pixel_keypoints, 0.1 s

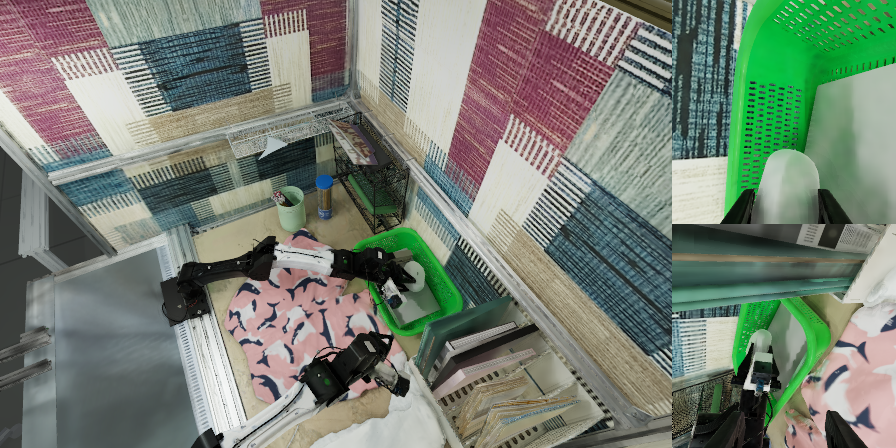R 125 317 912, 63 -5 78, -35 87 34, 52. L 238 198 1170, 90 31 30, -43 73 53, 40. Camera 1152, 0 -60 -80

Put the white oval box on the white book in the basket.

R521709500555666499542702501 L541575500568597498576582502
